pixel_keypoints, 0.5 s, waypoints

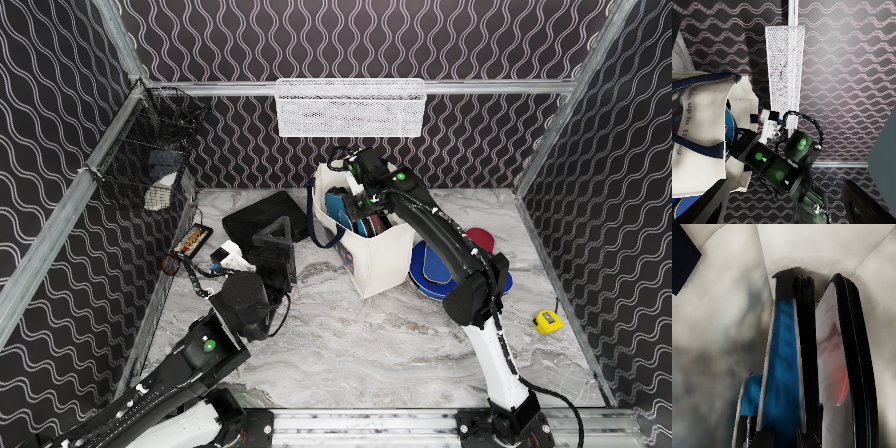R 51 -42 909, -25 12 96, 91 -32 27, 11. L -95 25 660, 21 -75 63, 0 -64 -77, 83. Camera 892, 0 -63 -77

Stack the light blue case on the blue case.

R541431399516433410525428408 L429602500447494504453541497
